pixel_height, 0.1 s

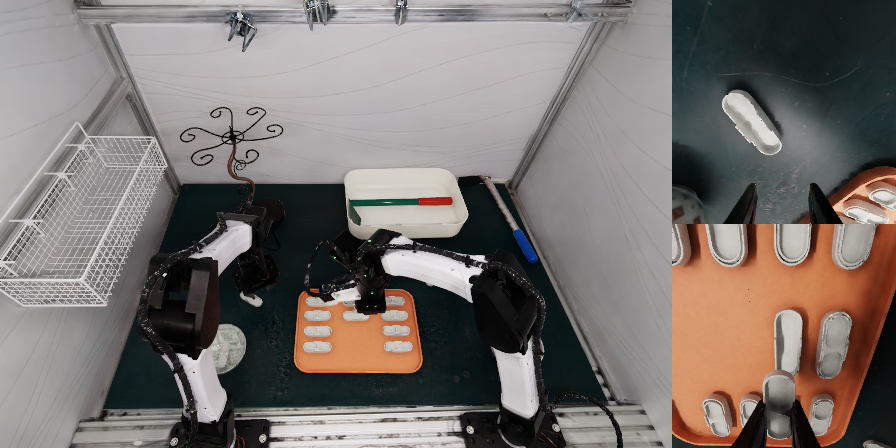R 83 797 408, 0 100 1, -1 -1 100, 18. L -188 801 457, 0 100 -3, 88 1 48, 37. Camera 865, 1 76 65, 100 -1 0

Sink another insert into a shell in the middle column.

R361306069500502498495 L252288068503471500501
